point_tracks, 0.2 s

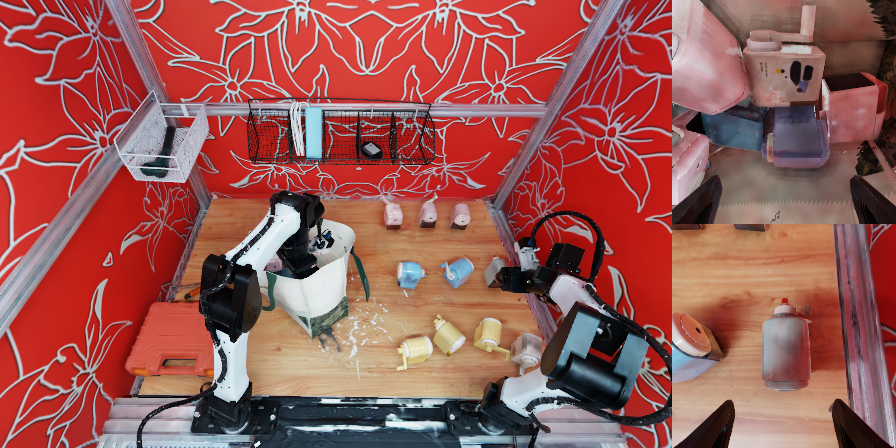R 511 156 901, -1 7 100, 100 2 1, 69. L -109 137 854, -9 73 67, 60 58 -55, 91. Camera 880, 0 -65 -76
0: (538.8, 282.2, 0.782)
1: (496.1, 277.1, 0.901)
2: (526.5, 277.7, 0.902)
10: (296.6, 243.6, 0.774)
11: (307.6, 287.5, 0.824)
12: (286.2, 260.7, 0.885)

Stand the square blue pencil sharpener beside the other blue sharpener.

0: (544.4, 279.1, 0.761)
1: (499.8, 273.0, 0.881)
2: (531.3, 273.2, 0.882)
10: (296.0, 243.1, 0.774)
11: (307.5, 286.9, 0.824)
12: (285.9, 260.1, 0.886)
